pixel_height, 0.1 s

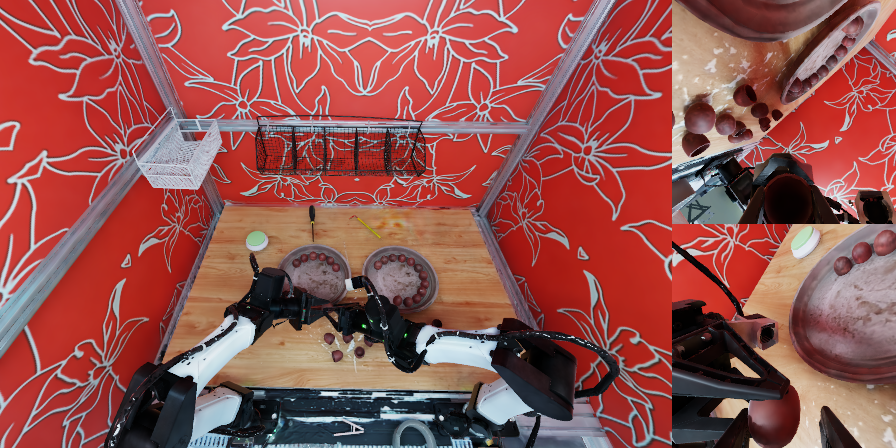R -7 737 328, -80 37 47, 58 66 48, 42. L -28 732 334, 86 46 23, 15 -65 74, 29. Camera 861, 0 75 66, 100 -1 0

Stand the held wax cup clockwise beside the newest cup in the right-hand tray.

R330308131501500501499 L324307129500500500494
